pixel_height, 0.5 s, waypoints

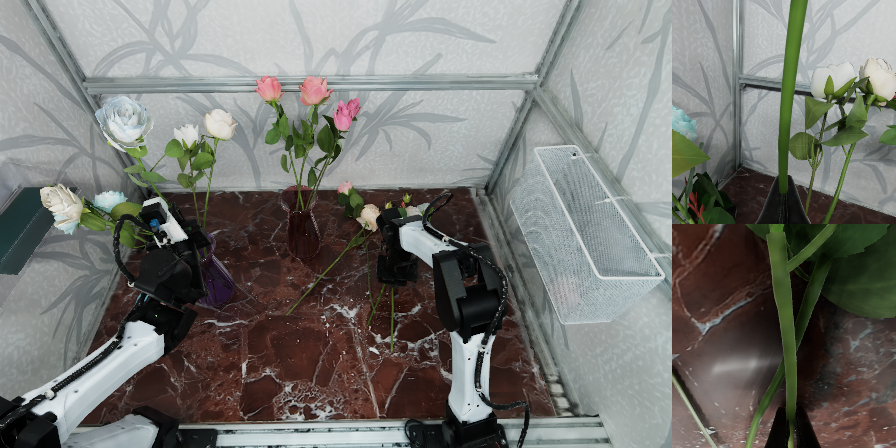R 152 869 490, 0 100 -1, 99 0 -14, 7. L -330 544 481, -34 -17 92, 94 -10 33, 2. Camera 882, 0 78 63, 100 0 0

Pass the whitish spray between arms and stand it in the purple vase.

R394287009499499500493 L190226255474501502498
